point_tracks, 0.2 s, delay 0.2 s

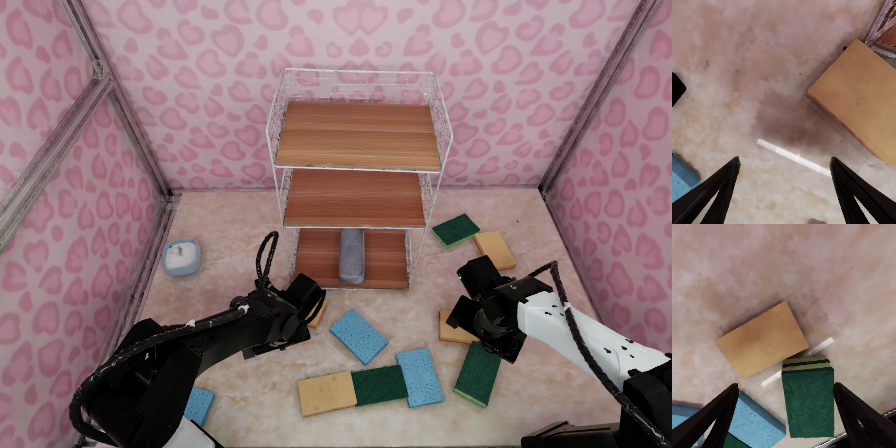R 309 238 850, 12 47 88, 81 46 -36, 93. L -143 249 882, -24 35 90, 92 -21 33, 93. Camera 885, -1 -64 -77
0: (492.8, 321.3, 0.744)
1: (456.1, 320.7, 0.870)
2: (505.8, 350.7, 0.829)
10: (277.7, 330.2, 0.773)
11: (295.9, 328.5, 0.901)
12: (246.2, 344.2, 0.863)

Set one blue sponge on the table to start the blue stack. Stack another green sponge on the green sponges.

0: (488.0, 289.3, 0.776)
1: (457.1, 287.2, 0.906)
2: (502.7, 318.8, 0.862)
10: (296.1, 327.5, 0.764)
11: (311.4, 327.2, 0.891)
12: (263.0, 347.7, 0.849)
